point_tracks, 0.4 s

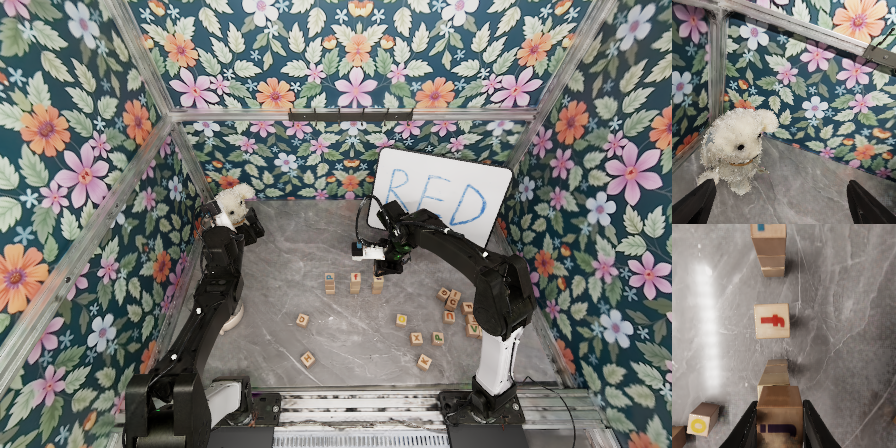R 126 136 897, -33 58 74, 4 -78 63, 29. L -270 -17 804, -15 -67 73, 94 -32 -10, 93. Camera 907, 0 -64 -77
0: (397.2, 248.2, 0.808)
1: (378.3, 276.2, 0.882)
2: (377.5, 262.1, 0.912)
10: (231.3, 250.2, 0.716)
11: (255.2, 210.9, 0.798)
12: (217.4, 224.3, 0.809)

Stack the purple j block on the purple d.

0: (397.6, 250.0, 0.810)
1: (379.1, 276.5, 0.887)
2: (378.5, 266.0, 0.910)
10: (231.3, 250.2, 0.716)
11: (255.1, 210.8, 0.798)
12: (217.3, 224.2, 0.809)
